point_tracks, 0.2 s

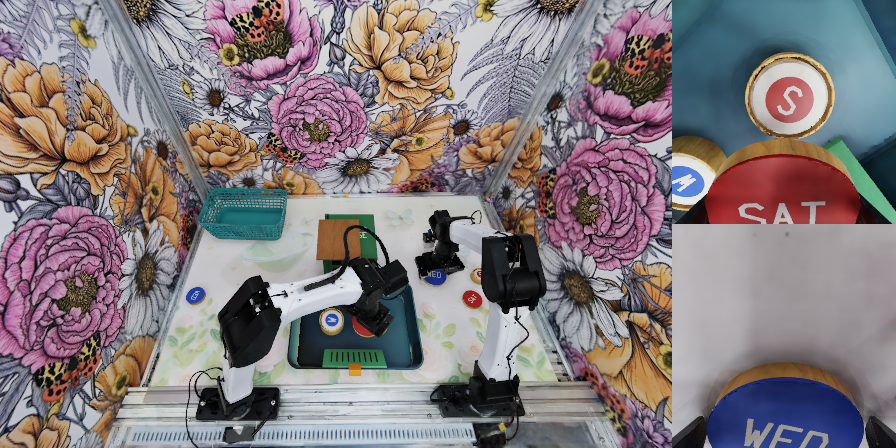R 328 166 987, 2 65 76, 99 -14 9, 93. L 82 263 802, 9 62 78, 76 46 -46, 79. Camera 886, -2 -64 -77
0: (443.8, 253.2, 0.896)
1: (418.2, 276.4, 0.982)
2: (450.7, 271.3, 0.992)
10: (365.9, 302.6, 0.709)
11: (381.7, 332.6, 0.779)
12: (352.1, 310.3, 0.825)

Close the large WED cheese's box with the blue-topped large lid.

0: (443.9, 253.2, 0.896)
1: (418.2, 276.4, 0.982)
2: (450.8, 271.3, 0.992)
10: (369.8, 301.7, 0.716)
11: (383.5, 329.0, 0.792)
12: (357.2, 309.2, 0.831)
